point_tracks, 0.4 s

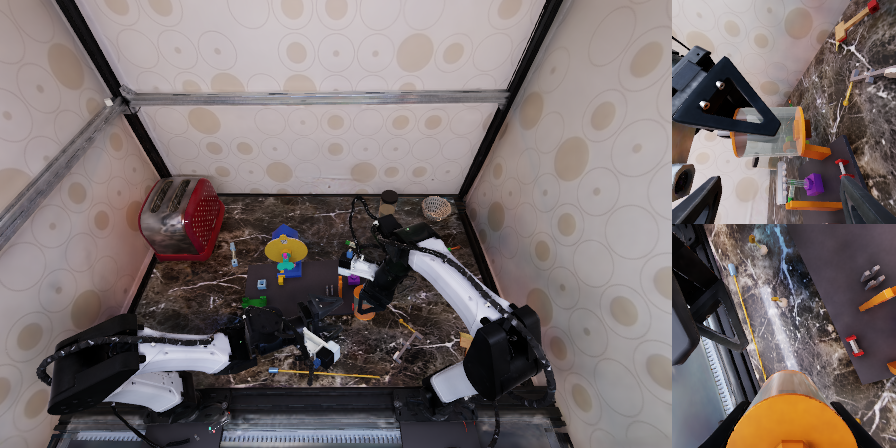R 74 193 750, -44 69 57, 35 -46 82, 54. L 2 222 728, 90 -19 39, -1 89 46, 84. Camera 885, 0 -64 -77
0: (391.7, 272.3, 0.681)
1: (361.5, 311.5, 0.719)
2: (369.4, 291.8, 0.780)
10: (289.0, 332.0, 0.681)
11: (336.3, 331.3, 0.752)
12: (336.9, 299.1, 0.704)

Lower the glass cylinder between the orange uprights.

0: (391.9, 273.2, 0.677)
1: (361.5, 310.3, 0.720)
2: (367.5, 293.7, 0.770)
10: (289.8, 330.3, 0.677)
11: (338.1, 327.9, 0.747)
12: (337.1, 295.6, 0.697)
